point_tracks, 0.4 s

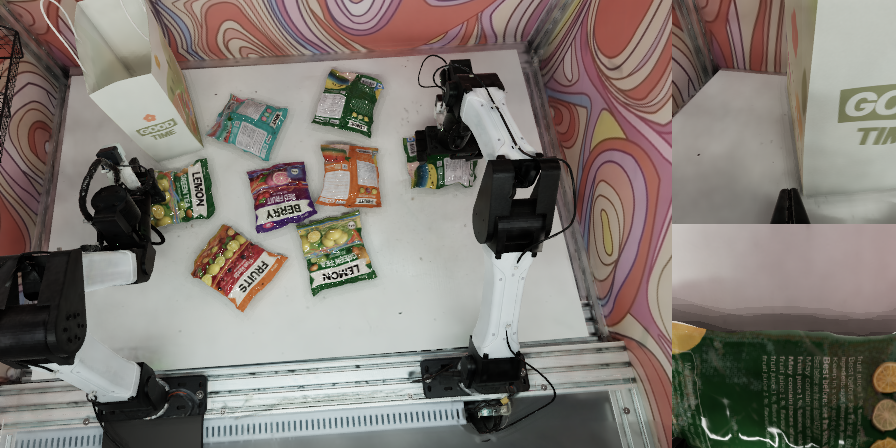R 237 -144 969, 0 34 94, 100 -4 1, 89. L -410 -121 883, -25 -80 55, 97 -24 9, 0. Camera 890, 0 -31 -95
0: (456.0, 130.2, 0.856)
1: (417.9, 160.6, 0.968)
2: (466.3, 158.6, 0.969)
10: (134.1, 210.4, 0.816)
11: (139.5, 163.3, 0.884)
12: (129.6, 165.5, 0.882)

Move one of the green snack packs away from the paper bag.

0: (457.4, 128.4, 0.850)
1: (418.8, 158.4, 0.963)
2: (466.8, 156.5, 0.965)
10: (134.2, 210.8, 0.814)
11: (138.1, 163.2, 0.880)
12: (128.2, 165.7, 0.878)
